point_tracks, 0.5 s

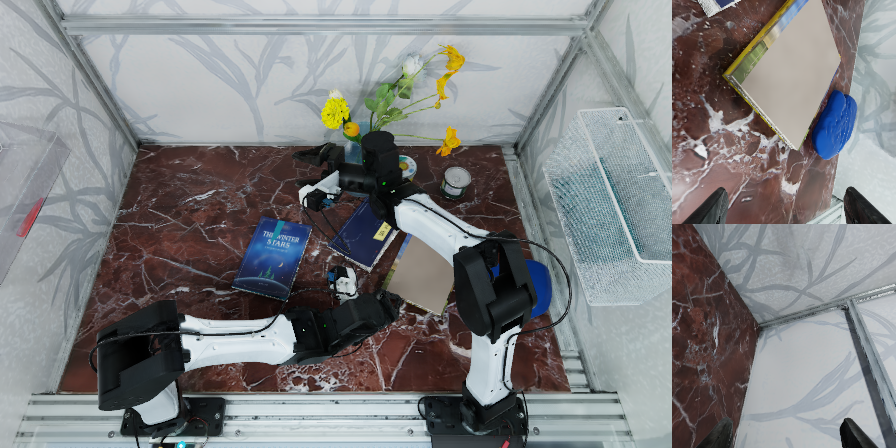R -75 -113 836, -94 -17 28, -4 -80 -60, 59. L 100 174 832, 60 -11 79, 61 -57 -54, 69. Camera 921, 0 -52 -85
0: (355.1, 177.7, 0.803)
1: (301.6, 186.0, 0.860)
2: (298.2, 152.7, 0.813)
10: (351.3, 326.1, 0.737)
11: (399.2, 297.9, 0.808)
12: (370.1, 317.6, 0.856)

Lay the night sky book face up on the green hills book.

0: (370.6, 207.0, 0.831)
1: (320.0, 220.1, 0.895)
2: (311.8, 189.5, 0.836)
10: (267.3, 325.2, 0.740)
11: (325.4, 292.8, 0.797)
12: (301.4, 316.0, 0.859)
